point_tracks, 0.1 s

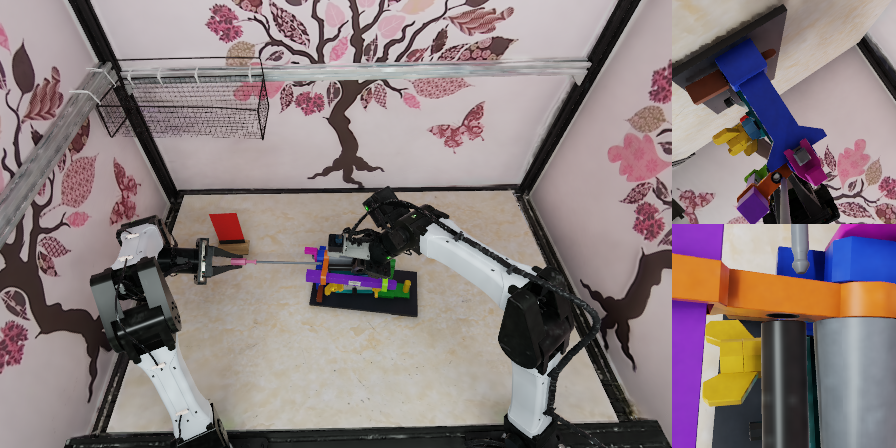R 49 99 878, -49 44 76, 4 -86 52, 15. L -237 89 888, 89 7 46, 2 -99 10, 16. Camera 894, 0 -64 -77
0: (387.0, 246.3, 0.787)
1: (356.8, 273.2, 0.869)
2: (356.9, 259.5, 0.887)
10: (181.5, 260.6, 0.833)
11: (236.3, 254.1, 0.890)
12: (235.6, 269.2, 0.886)

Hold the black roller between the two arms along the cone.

0: (386.3, 246.8, 0.788)
1: (356.3, 270.7, 0.874)
2: (356.4, 262.9, 0.884)
10: (185.4, 262.9, 0.837)
11: (239.7, 259.9, 0.891)
12: (239.2, 268.5, 0.889)
